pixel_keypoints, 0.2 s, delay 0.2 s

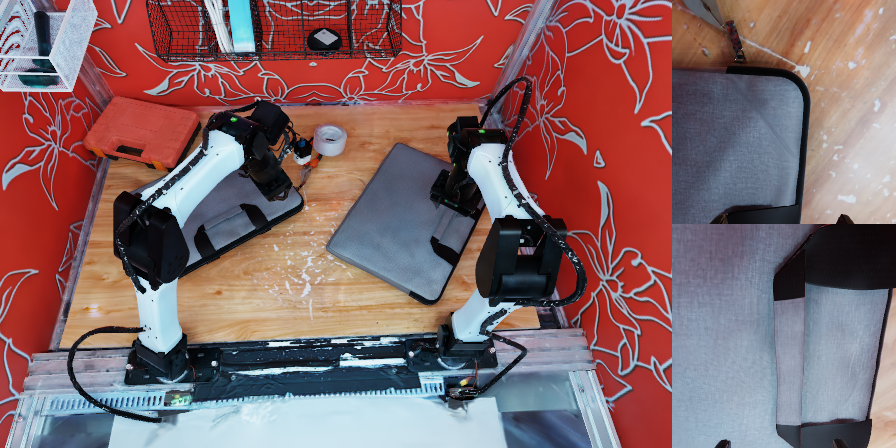R 262 -35 925, 2 44 90, 85 46 -24, 43. L -138 -83 934, 15 33 93, 59 72 -36, 49. Camera 916, 1 -48 -88

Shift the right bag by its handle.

R620452552595477548621498548 L425412500451465499433431501
